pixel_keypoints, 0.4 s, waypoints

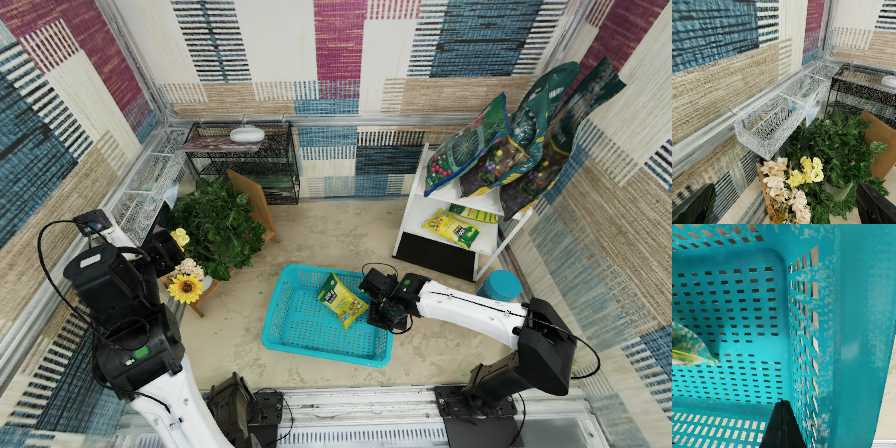R 125 281 812, -13 55 83, 96 26 -2, 0. L -373 34 516, -54 -50 68, 83 -43 34, 94. Camera 895, -1 -63 -78

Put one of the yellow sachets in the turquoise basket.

R559629498544646500551648499 L301591500
